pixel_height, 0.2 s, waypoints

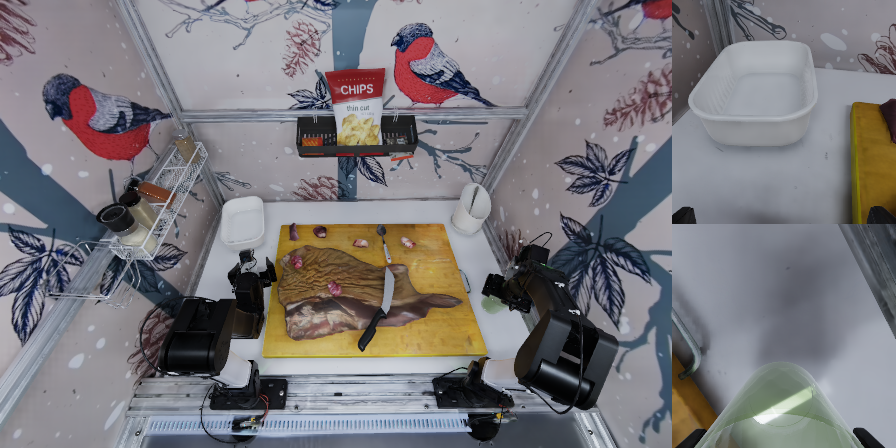R 496 793 369, 12 97 23, 86 1 -51, 71. L -281 770 482, -25 24 94, 97 3 25, 85. Camera 876, -1 76 65, 100 1 0

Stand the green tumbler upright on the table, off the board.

R497301068499500499495 L253263106
